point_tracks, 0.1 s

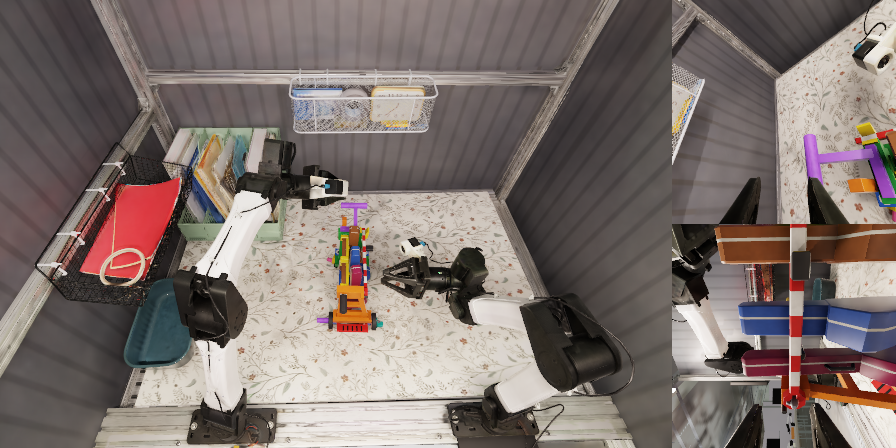R 126 129 779, -100 -3 1, -1 64 77, 32. L 10 -84 800, 86 1 51, -5 100 7, 32. Camera 894, 0 -63 -78
0: (437.1, 278.9, 0.778)
1: (389.1, 271.5, 0.759)
2: (386.2, 282.5, 0.799)
10: (295.4, 187.3, 0.739)
11: (339.4, 200.7, 0.802)
12: (340.4, 180.0, 0.798)

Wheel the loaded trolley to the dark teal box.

0: (437.1, 278.9, 0.778)
1: (389.1, 271.6, 0.759)
2: (386.2, 282.4, 0.799)
10: (291.7, 194.1, 0.771)
11: (335.1, 205.8, 0.830)
12: (336.0, 185.7, 0.825)
